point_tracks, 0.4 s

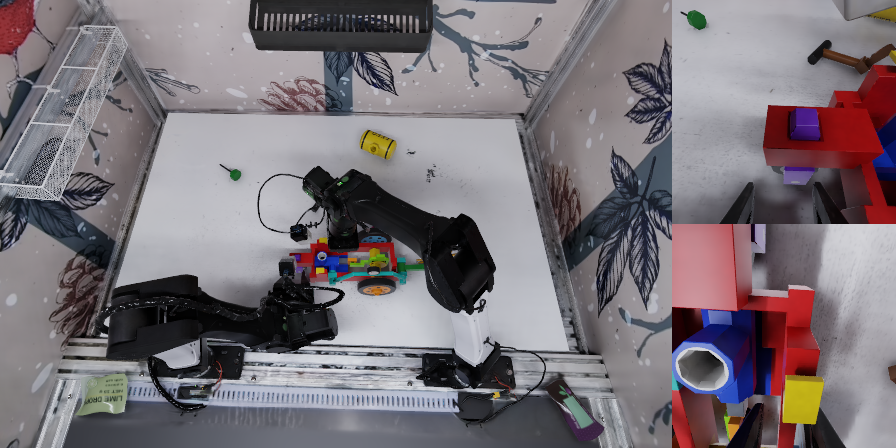R 11 48 910, -4 44 90, -8 -90 44, 31. L -99 126 911, -1 -58 81, 100 -5 -2, 37. Camera 908, -1 -45 -89
0: (343.6, 221.4, 0.802)
1: (341.4, 253.6, 0.899)
2: (339.7, 234.1, 0.921)
10: (290.7, 314.9, 0.813)
11: (306.6, 275.7, 0.910)
12: (283.0, 276.8, 0.911)

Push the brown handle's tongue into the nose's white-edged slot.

0: (344.9, 218.5, 0.786)
1: (340.7, 251.8, 0.881)
2: (338.9, 231.5, 0.904)
10: (290.7, 314.9, 0.813)
11: (306.8, 275.7, 0.910)
12: (282.9, 276.8, 0.911)
